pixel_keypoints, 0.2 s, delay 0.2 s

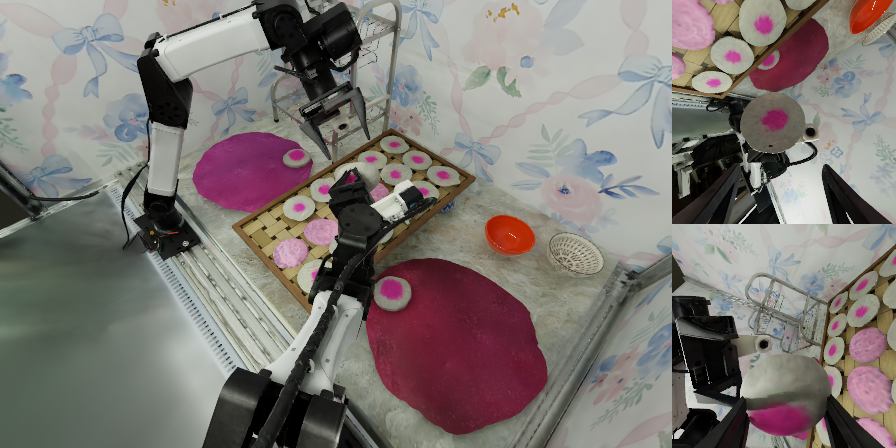R 42 -76 602, 6 -78 63, 42 59 69, 64. L 20 -149 585, 43 90 5, 89 -41 -21, 76. Camera 672, 0 -62 -79

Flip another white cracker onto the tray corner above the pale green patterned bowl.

R519514478512413470528451466 L484294502535365497486401495
